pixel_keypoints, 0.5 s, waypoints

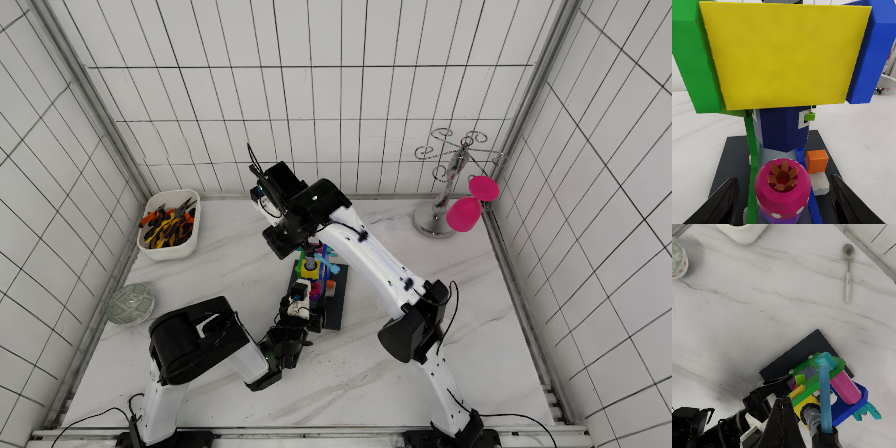R -118 39 788, -36 30 89, 70 -54 46, 0. L -63 175 915, 26 -64 72, 97 18 -19, 63. Camera 893, -1 -65 -76

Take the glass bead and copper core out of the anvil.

R457513536443544531450536531 L461656514494604513460593514
